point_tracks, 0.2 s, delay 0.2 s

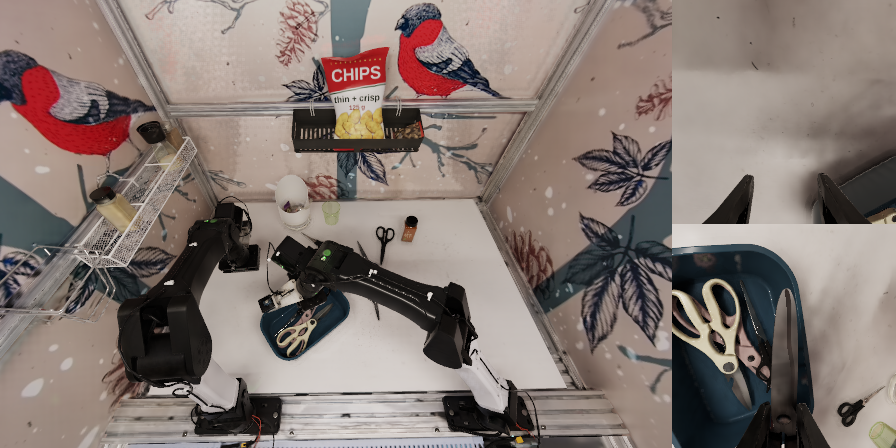R -97 190 692, -32 48 82, -44 -84 32, 16. L -260 129 774, 1 46 89, 100 -8 3, 43. Camera 796, -1 -64 -77
0: (310.7, 281.9, 0.594)
1: (302.6, 301.5, 0.687)
2: (297.2, 288.9, 0.698)
10: (234.8, 252.4, 0.667)
11: (259.6, 266.2, 0.775)
12: (238.3, 268.0, 0.773)

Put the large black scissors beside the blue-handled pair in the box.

0: (307.1, 296.5, 0.662)
1: (303.8, 312.0, 0.756)
2: (300.4, 306.0, 0.763)
10: (234.9, 252.4, 0.667)
11: (259.7, 266.2, 0.775)
12: (238.2, 268.0, 0.773)
